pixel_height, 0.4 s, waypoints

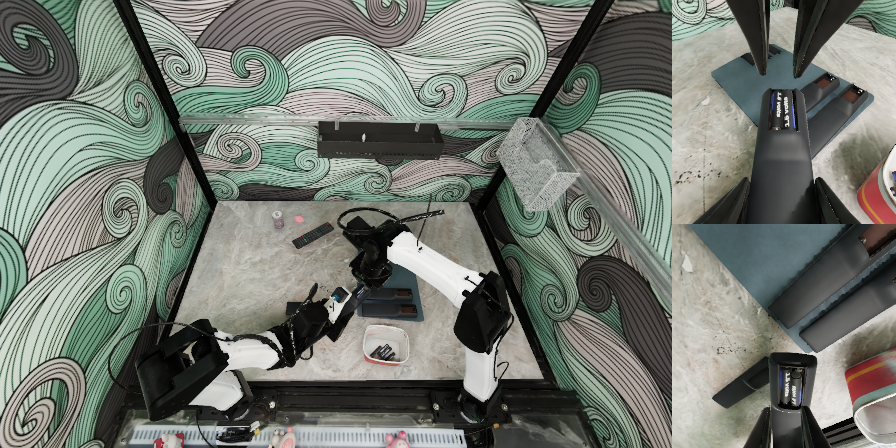R 97 755 409, -9 99 5, 73 10 -67, 22. L 39 806 351, 63 45 63, 71 0 -71, 44. Camera 901, 1 77 64, 100 -2 0

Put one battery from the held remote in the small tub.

R365287125494506493500 L344309094500500500456
